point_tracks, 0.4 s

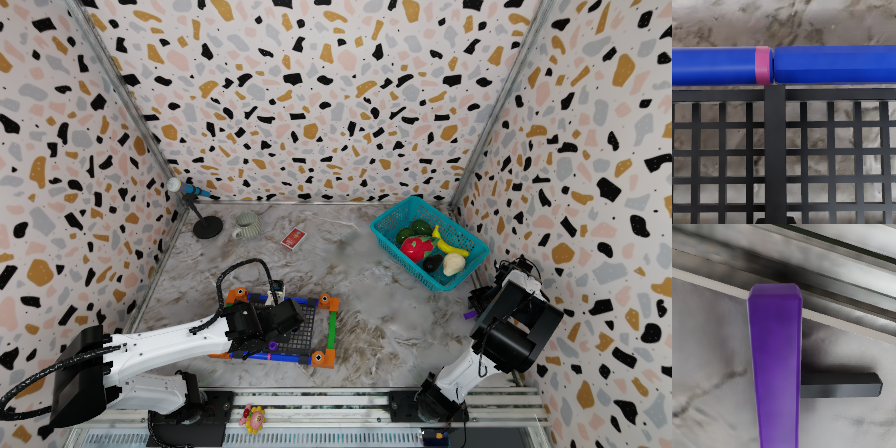R 433 278 883, -7 56 82, 29 80 -52, 37. L -161 273 786, 2 20 98, 100 7 -4, 8. Camera 889, 1 -64 -76
0: (495.6, 300.3, 0.784)
1: (470.2, 304.7, 0.898)
2: (480.2, 322.5, 0.868)
10: (266.6, 329.9, 0.669)
11: (283.0, 323.0, 0.786)
12: (273.0, 322.2, 0.787)

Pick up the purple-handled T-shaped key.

0: (492.4, 301.3, 0.800)
1: (468.4, 305.0, 0.914)
2: (478.3, 322.7, 0.885)
10: (267.3, 331.4, 0.677)
11: (281.8, 324.1, 0.794)
12: (274.7, 323.5, 0.795)
